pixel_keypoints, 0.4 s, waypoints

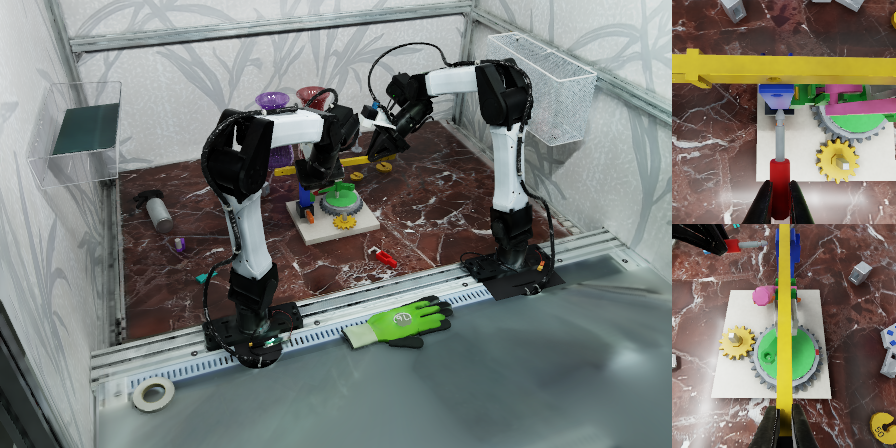R 91 -175 1422, -70 69 18, -35 -55 76, 10. L -51 -88 1317, -18 41 90, 94 -20 28, 12. Camera 861, 0 -80 -60

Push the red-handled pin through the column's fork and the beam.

R569353503536405506534399500 L486407500483444499474446501
